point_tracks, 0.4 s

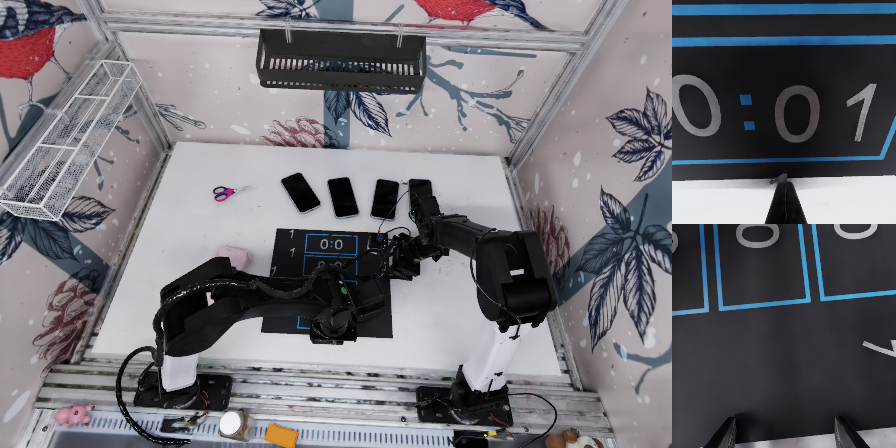R 141 110 958, -51 42 75, 14 -82 55, 63. L -6 270 848, -1 58 81, 100 3 -1, 0. Camera 872, 2 -55 -83
0: (419.4, 248.6, 0.867)
1: (388.0, 279.2, 0.935)
2: (389.7, 251.6, 0.980)
10: (333.7, 319.4, 0.751)
11: (337.7, 338.2, 0.848)
12: (329.3, 337.9, 0.848)

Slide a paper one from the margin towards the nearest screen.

0: (419.4, 256.0, 0.878)
1: (391.2, 288.1, 0.944)
2: (392.8, 260.8, 0.993)
10: (355.5, 316.6, 0.759)
11: (363.0, 332.0, 0.859)
12: (354.7, 332.0, 0.861)
